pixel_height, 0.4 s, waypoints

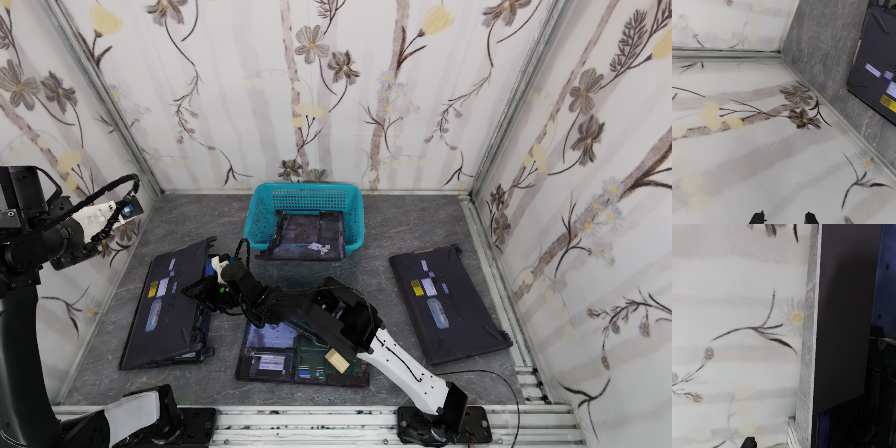R -378 790 417, -97 21 13, 22 97 5, 29. L -439 458 375, -27 64 72, 34 76 -55, 21. Camera 885, 1 77 64, 100 -1 0

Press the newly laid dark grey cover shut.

R208303050497500482513 L086226427500500500501
